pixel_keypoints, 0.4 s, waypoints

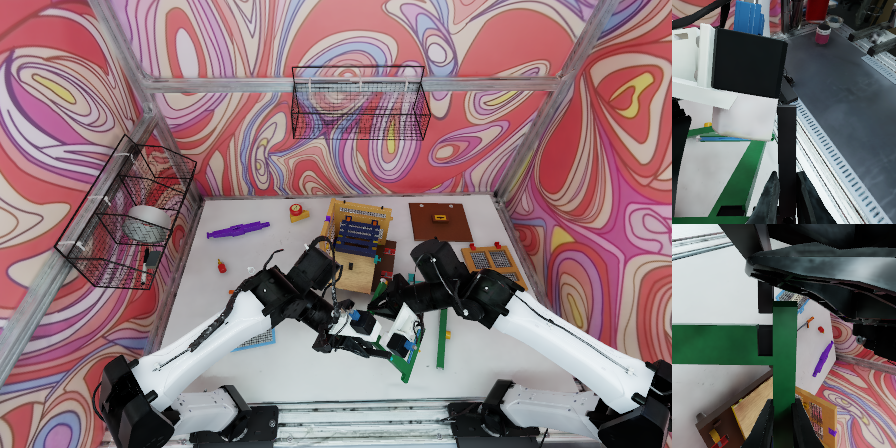R 84 182 696, -75 34 57, -61 -69 -39, 14. L 57 244 630, 77 62 17, -44 70 -56, 11. Camera 905, -1 -63 -77

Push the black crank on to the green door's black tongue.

R588613517543636517538628528 L482630506529689513532675502
